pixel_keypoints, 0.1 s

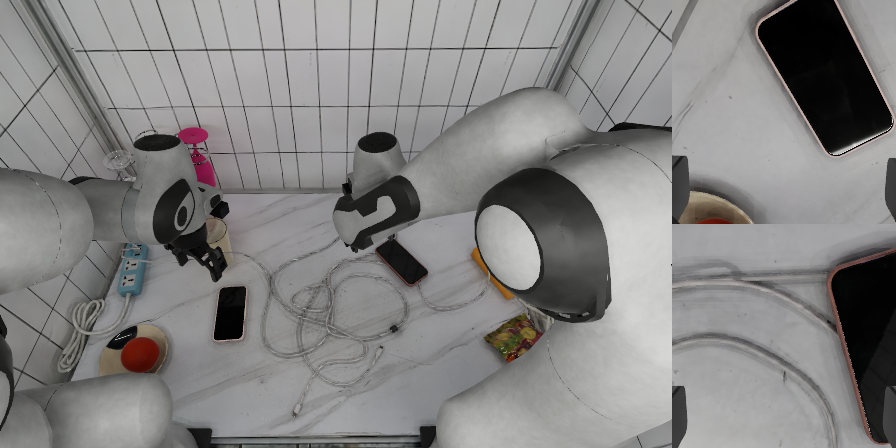R 90 47 941, 5 59 80, 94 -30 16, 85. L -299 100 834, -5 70 71, 90 34 -28, 85. Camera 892, -1 -63 -78

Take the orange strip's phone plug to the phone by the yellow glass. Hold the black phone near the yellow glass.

R538484507523548492549508519 L362520534394583533352569520
